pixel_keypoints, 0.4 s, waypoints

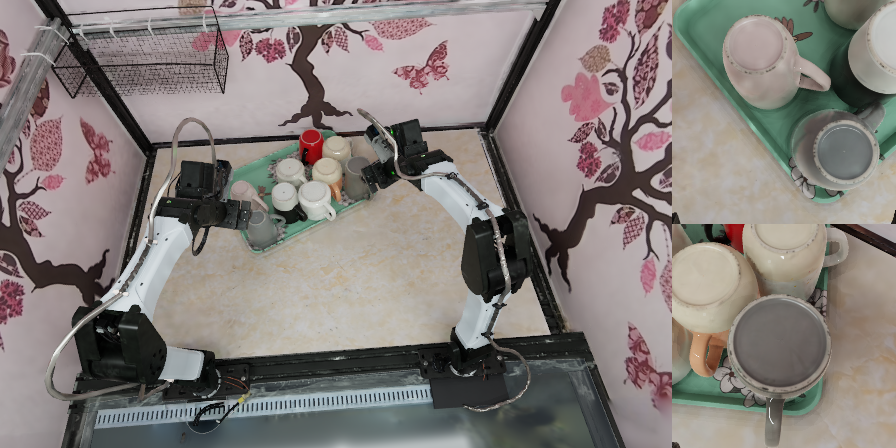R 110 -146 983, -36 -10 93, 81 -52 26, 93. L -264 -31 911, 8 -5 100, 99 14 -7, 93. Camera 956, -2 -49 -87

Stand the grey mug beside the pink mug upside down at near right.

R564416498523436497555405499 L390477503431498498388485505
